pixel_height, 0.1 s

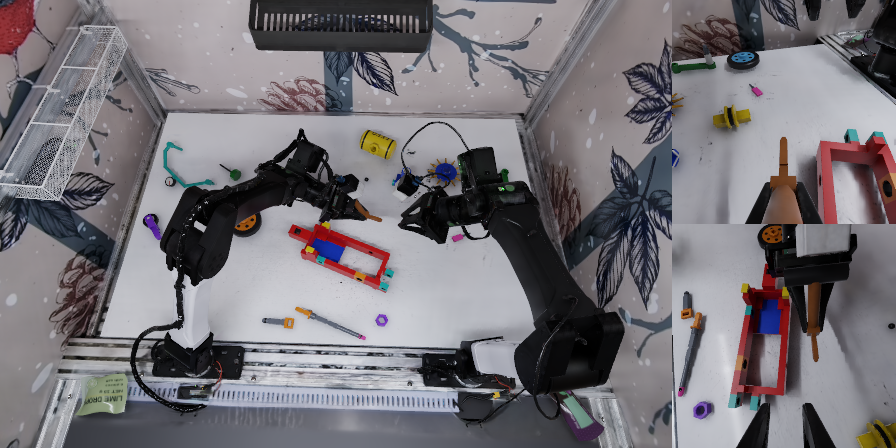R 140 709 368, -68 71 20, 35 7 93, 23. L 53 791 430, 89 36 -27, -29 1 -96, 15. Camera 908, -1 89 45, 100 1 0

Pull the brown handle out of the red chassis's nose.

R404218182514494516499 L372216106503498501485
